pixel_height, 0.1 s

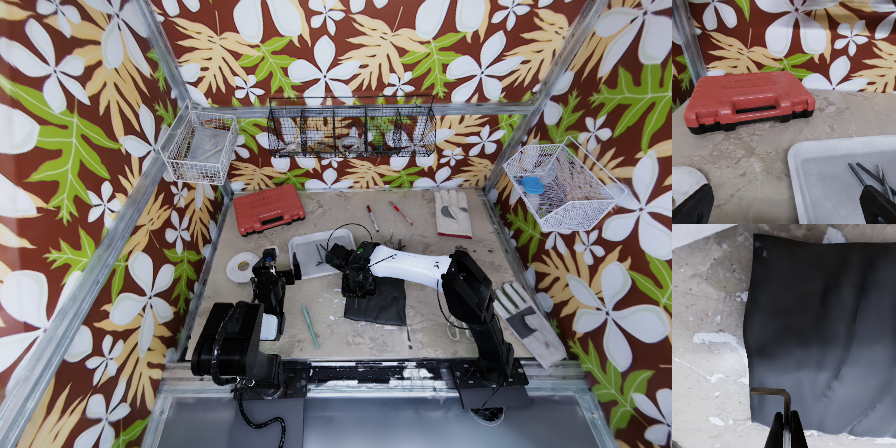R 52 840 354, -3 100 1, 100 3 -8, 3. L -196 767 454, -6 18 98, 100 -3 6, 94. Camera 892, -1 79 61, 100 2 0

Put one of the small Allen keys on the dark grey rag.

R355297051500506500497 L280257125
